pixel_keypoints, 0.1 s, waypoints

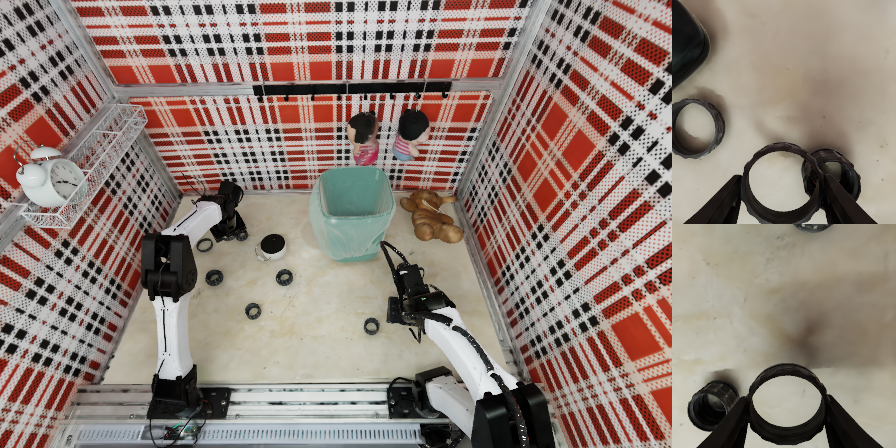R 188 253 853, -1 33 94, 99 11 -3, 55. L -381 31 1064, -27 34 90, 80 -44 41, 55. Camera 890, -2 -63 -78

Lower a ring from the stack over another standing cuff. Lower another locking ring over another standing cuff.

R565635486549636488562638489 L393488478404499476394504497
